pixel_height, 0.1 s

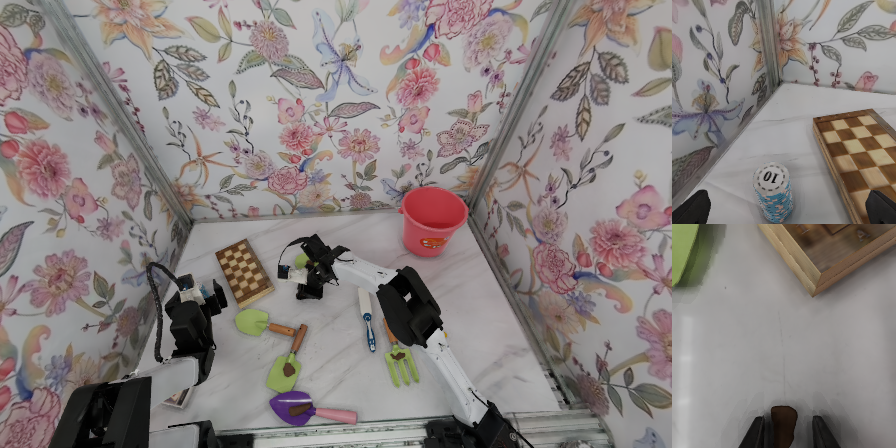R -140 808 449, -58 81 -1, 2 2 100, 29. L -415 690 398, -43 20 88, 90 9 42, 94. Camera 822, -2 73 68, 100 3 0

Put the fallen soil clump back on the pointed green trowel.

R302293009500500499494 L197289132500500500500
